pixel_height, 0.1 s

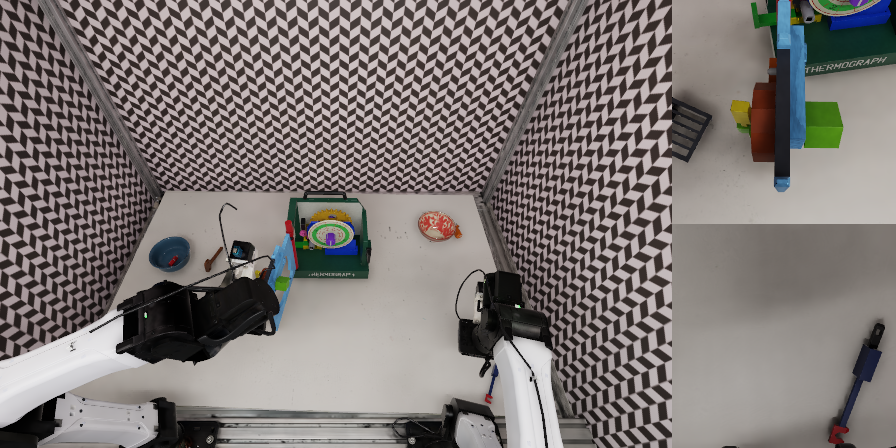R 304 730 268, 15 96 23, 98 -11 -19, 37. L -153 579 302, 12 71 70, 99 -1 -16, 32. Camera 870, 0 77 64, 100 0 0

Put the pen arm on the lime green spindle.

R491351127488515508500 L254297291500500500501
